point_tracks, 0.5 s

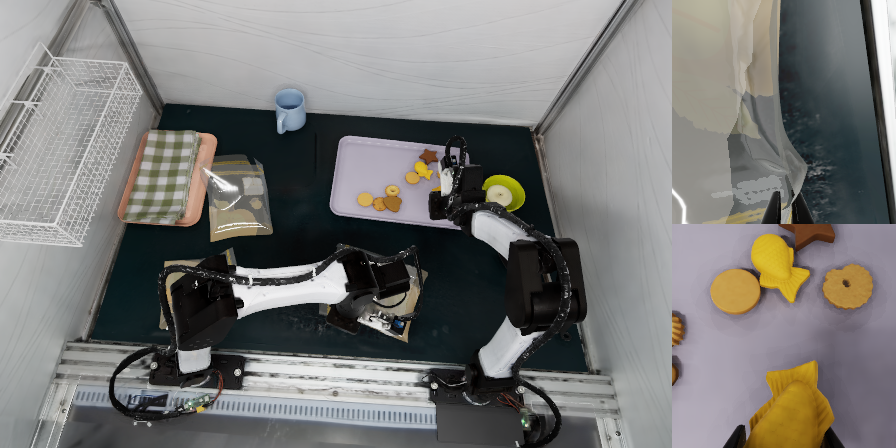R 266 -61 1054, -10 -20 98, 99 -9 8, 36. L 25 199 888, -4 46 89, -39 81 -43, 5. Camera 961, 2 -47 -88
0: (457.1, 207.5, 0.937)
1: (428.6, 201.3, 1.052)
2: (449.8, 199.3, 1.057)
10: (351.4, 299.2, 0.782)
11: (345.4, 320.7, 0.883)
12: (349.8, 310.2, 0.894)

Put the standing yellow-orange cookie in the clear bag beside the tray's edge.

0: (457.1, 207.5, 0.937)
1: (429.0, 201.1, 1.052)
2: (449.3, 199.3, 1.056)
10: (352.4, 301.0, 0.775)
11: (346.9, 322.3, 0.877)
12: (347.9, 313.2, 0.886)
